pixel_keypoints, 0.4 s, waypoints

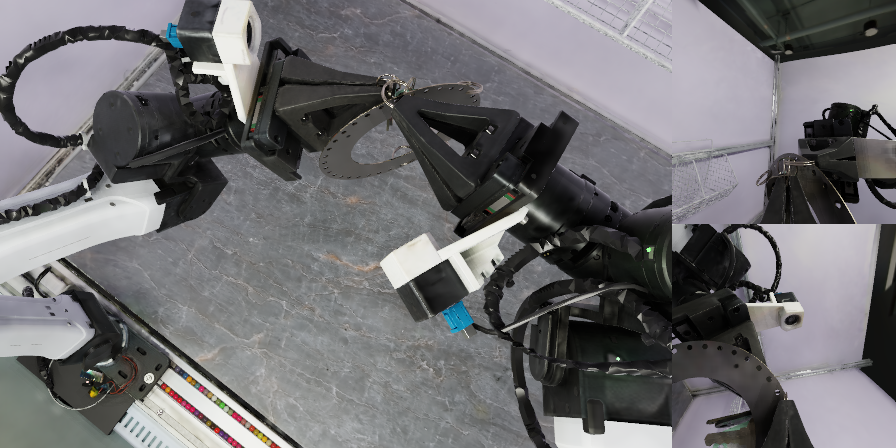R 53 -75 347, -82 -58 3, 17 -30 -94, 2. L 25 -97 373, 84 -4 -54, -16 93 -32, 2. Camera 769, 0 -27 -96

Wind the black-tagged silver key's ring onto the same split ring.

R719482503571346501579327514 L413336492530309482534278479
